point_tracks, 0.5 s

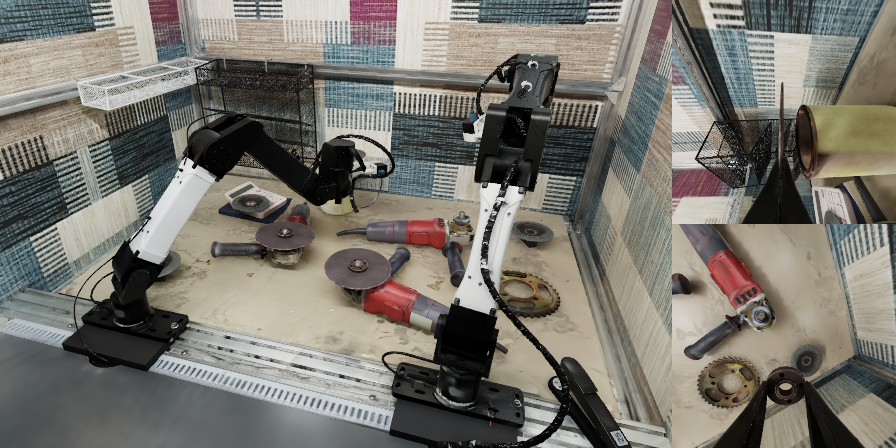R 371 -121 1009, -5 66 75, 65 -55 53, 38. L 15 -165 1195, 4 -42 90, 4 91 42, 2. Camera 600, -1 -88 -48
0: (520.0, 126.4, 0.919)
1: (495.2, 176.7, 0.994)
2: (506.7, 164.2, 1.025)
10: (340.2, 176.9, 1.086)
11: (341.6, 166.0, 1.199)
12: (341.3, 158.0, 1.190)

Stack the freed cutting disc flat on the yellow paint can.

0: (520.0, 126.4, 0.919)
1: (499.0, 172.5, 1.004)
2: (503.1, 168.1, 1.015)
10: (340.5, 184.1, 1.093)
11: (341.6, 173.5, 1.207)
12: (341.6, 166.3, 1.199)
